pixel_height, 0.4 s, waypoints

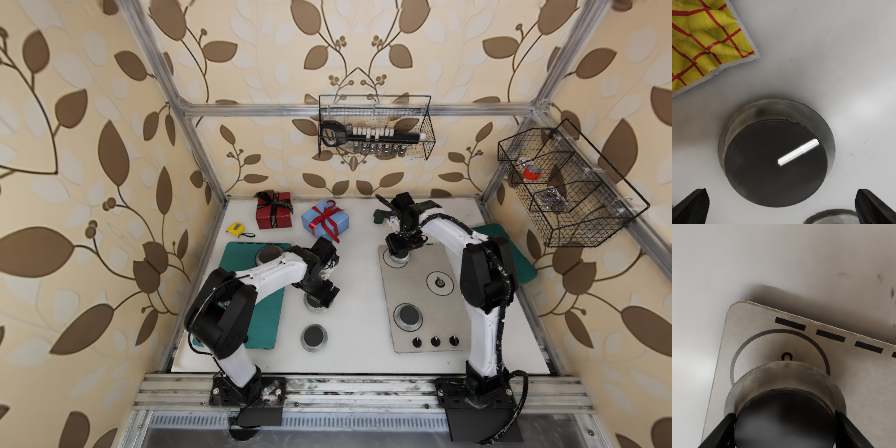R 210 808 535, -5 98 17, 95 -1 32, 62. L -70 830 386, 9 99 11, 83 -1 -56, 93. Camera 888, -1 78 63, 100 1 0

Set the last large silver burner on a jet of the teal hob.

R398249080502498501489 L319291065504498499501
